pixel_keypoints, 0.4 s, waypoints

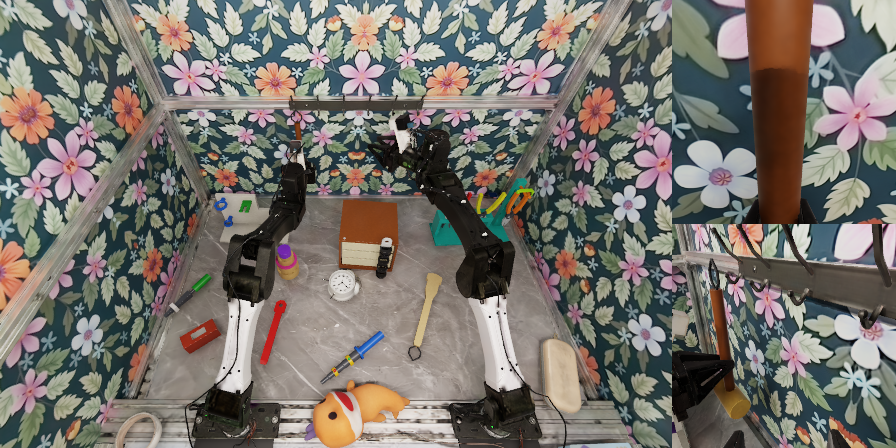R 118 -232 918, -78 -47 41, 62 -61 49, 41. L -114 -215 1027, 1 -77 63, 100 1 -1, 17. Camera 889, -1 -64 -77

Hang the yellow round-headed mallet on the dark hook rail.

R576404498533389495547372500 L462440512468402511462402511
